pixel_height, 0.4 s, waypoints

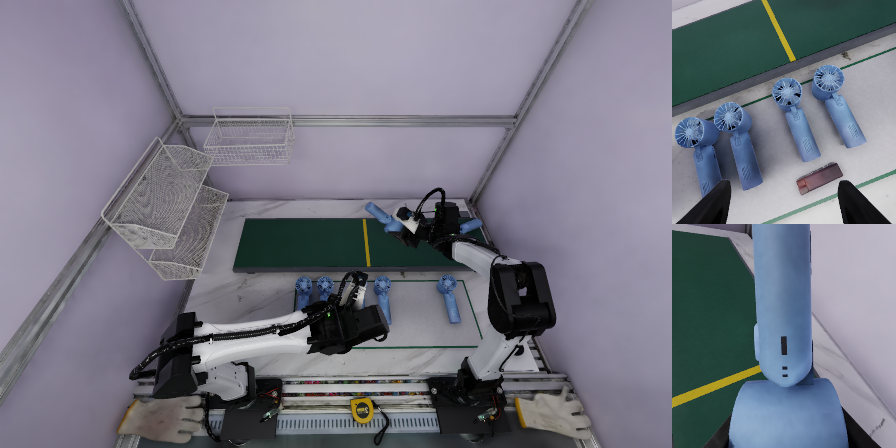R 208 729 585, -70 43 57, 46 -33 82, 56. L 45 703 293, 18 72 67, 93 9 -35, 68. Camera 894, 1 78 63, 100 -1 0

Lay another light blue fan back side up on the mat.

R388228197548471498486 L351305191500500500501
